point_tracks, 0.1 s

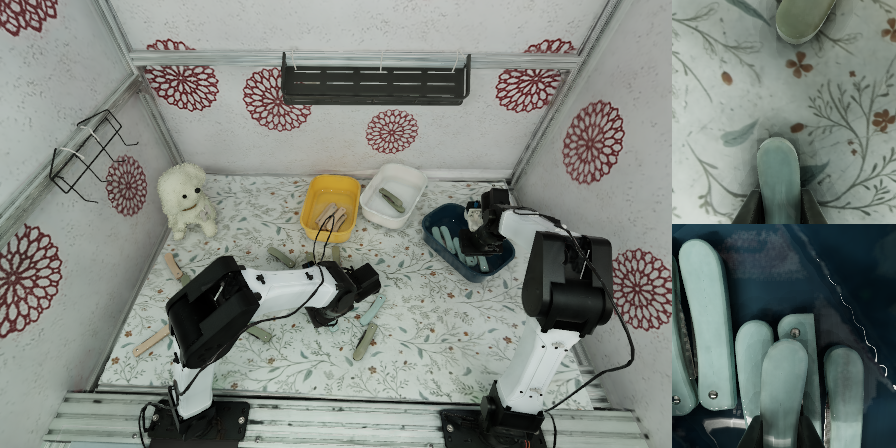R 377 74 913, 2 36 93, 100 0 -2, 22. L -31 221 825, -18 37 91, 87 -38 32, 22. Camera 792, -1 -63 -77
0: (486.7, 236.6, 0.801)
1: (461.4, 250.2, 0.914)
2: (476.4, 250.2, 0.913)
10: (331.8, 303.6, 0.715)
11: (331.2, 306.4, 0.831)
12: (316.7, 314.0, 0.818)

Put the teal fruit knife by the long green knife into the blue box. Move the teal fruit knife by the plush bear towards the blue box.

0: (487.2, 235.8, 0.799)
1: (465.7, 249.3, 0.912)
2: (472.9, 249.3, 0.912)
10: (332.7, 303.8, 0.714)
11: (328.7, 308.8, 0.827)
12: (321.8, 312.4, 0.821)
